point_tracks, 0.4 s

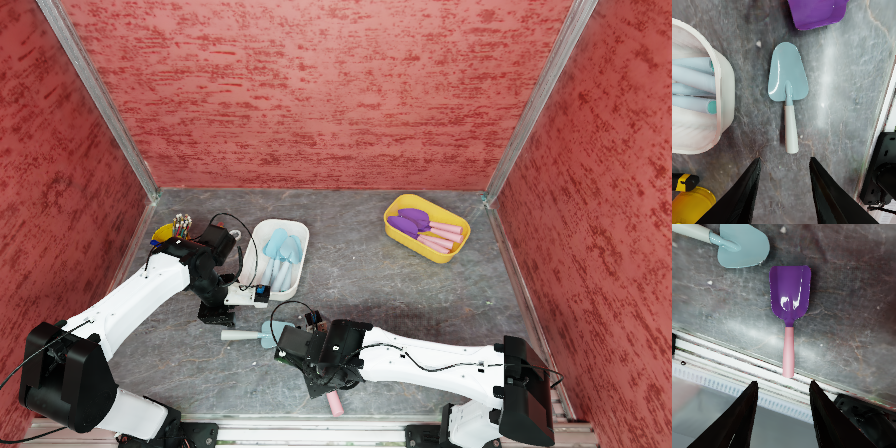R -18 312 731, -10 50 86, 93 -27 26, 48. L -240 207 828, 17 63 76, 1 77 -64, 47. Camera 892, 1 -63 -78
0: (332.7, 367.1, 0.628)
1: (311.5, 382.5, 0.722)
2: (342.5, 370.0, 0.740)
10: (210.0, 287.9, 0.737)
11: (230.0, 327.1, 0.807)
12: (235.1, 300.0, 0.850)

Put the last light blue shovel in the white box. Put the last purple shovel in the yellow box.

0: (332.1, 368.6, 0.638)
1: (313.7, 382.6, 0.735)
2: (344.6, 370.5, 0.750)
10: (210.0, 287.9, 0.737)
11: (230.0, 327.2, 0.807)
12: (235.1, 299.8, 0.850)
